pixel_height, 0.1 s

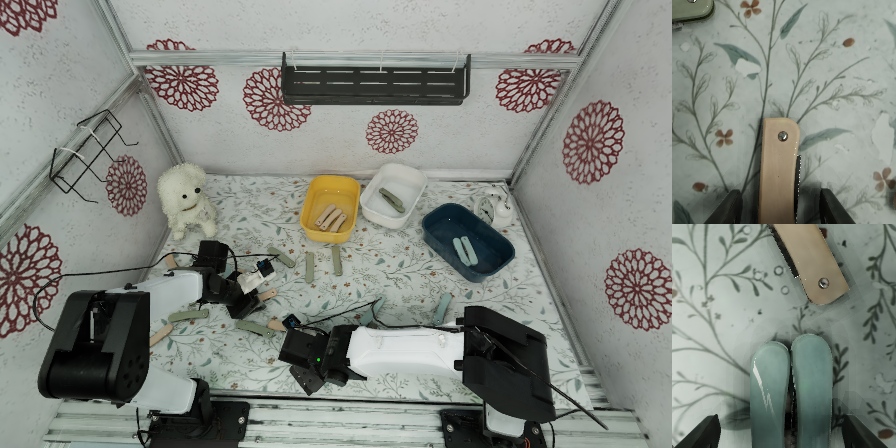R -53 767 221, -23 94 25, 73 0 68, 74. L -214 778 382, 43 87 26, 54 -2 -84, 46. Camera 792, -1 77 63, 100 1 0

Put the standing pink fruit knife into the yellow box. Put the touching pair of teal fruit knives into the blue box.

R317364012499500498499 L257299012501499502501
